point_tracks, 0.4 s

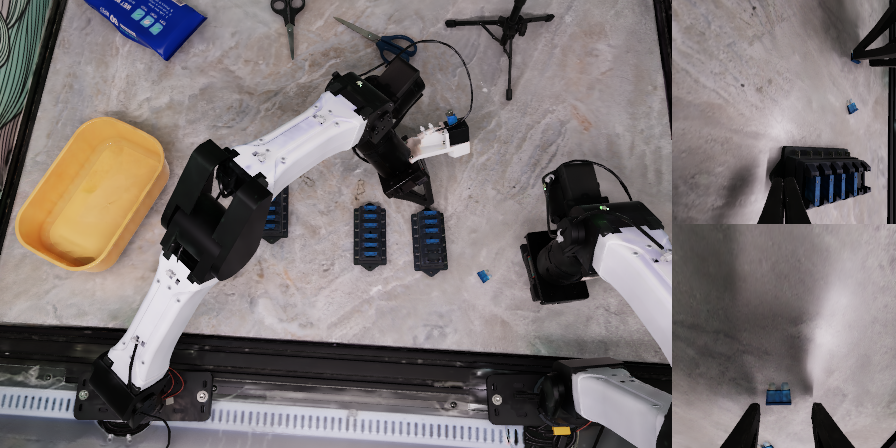R 305 84 828, 2 33 94, 11 94 -33, 35. L 142 -41 861, 60 57 56, 10 63 -77, 0. Camera 845, -3 -31 -95
0: (566.7, 258.3, 0.714)
1: (532.7, 262.2, 0.837)
2: (541.2, 297.1, 0.819)
10: (383.8, 148.9, 0.794)
11: (427.3, 202.0, 0.853)
12: (424.4, 194.4, 0.868)

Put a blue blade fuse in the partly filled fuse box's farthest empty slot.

0: (564.2, 256.8, 0.723)
1: (530.9, 260.0, 0.846)
2: (539.2, 295.1, 0.828)
10: (384.1, 149.2, 0.796)
11: (427.3, 202.3, 0.855)
12: (424.3, 194.7, 0.870)
